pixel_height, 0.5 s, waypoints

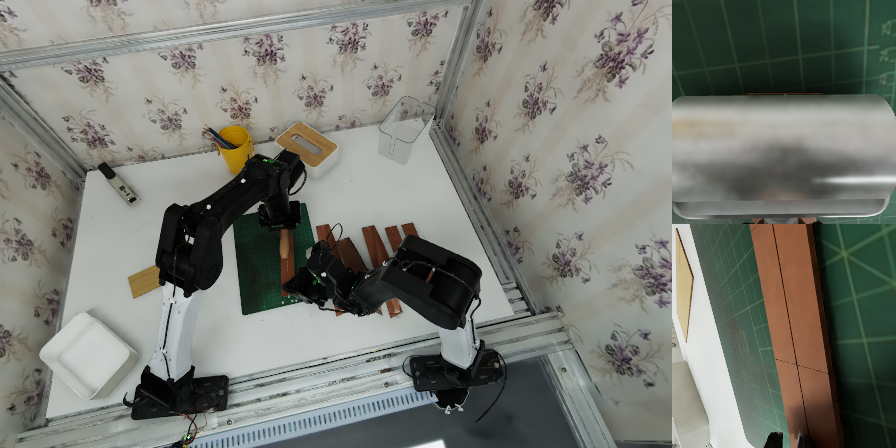R -132 856 316, -80 57 19, 56 82 -12, 6. L -149 837 468, 1 100 -4, 99 -1 11, 22. Camera 877, -1 86 51, 100 1 0

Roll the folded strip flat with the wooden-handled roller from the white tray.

R295292004496502491501 L285229032498502501478
